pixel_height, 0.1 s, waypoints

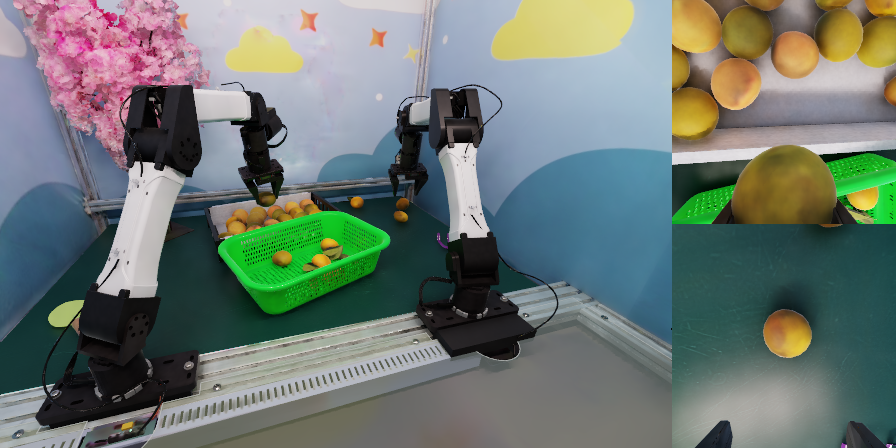R 230 309 960, 2 98 18, 100 -3 6, 63. L -189 268 785, 3 97 26, 87 -15 46, 48. Camera 432, 0 40 91, 100 0 0

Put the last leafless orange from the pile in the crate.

R405193115501499503501 L269201150494503497494
